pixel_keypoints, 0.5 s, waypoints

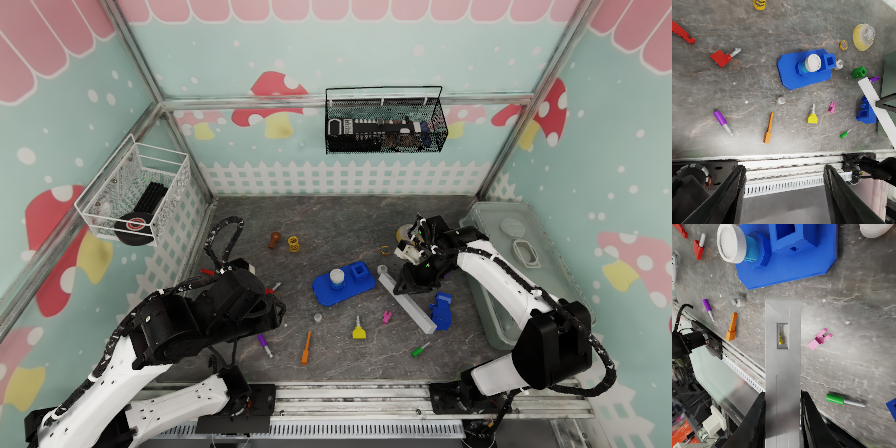R 177 182 784, -53 60 59, 81 17 56, 24. L -148 193 623, 30 16 94, 91 -33 -24, 60. Camera 883, 0 -63 -78

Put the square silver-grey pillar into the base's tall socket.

R595567501558602498565603489 L401644466449625479418619478
